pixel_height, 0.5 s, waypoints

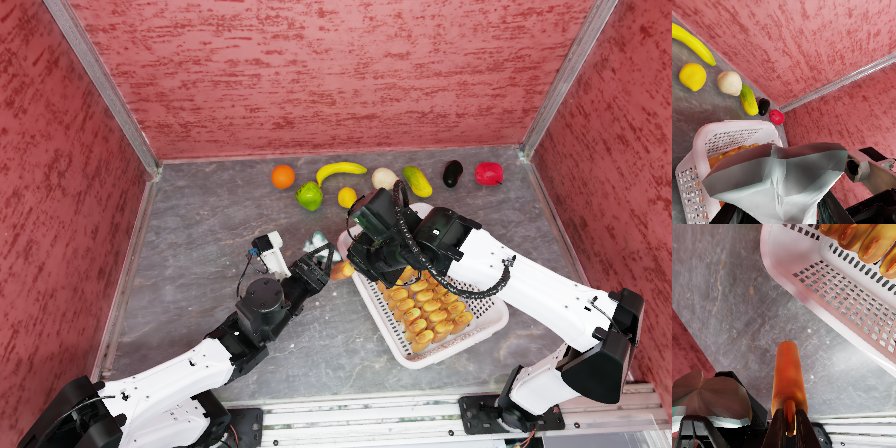R 30 665 356, -42 86 29, 71 51 -49, 5. L -37 666 382, 52 8 85, 44 -88 -19, 41. Camera 890, -1 83 56, 100 2 0

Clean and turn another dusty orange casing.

R356261230501500503495 L323252224500500500489
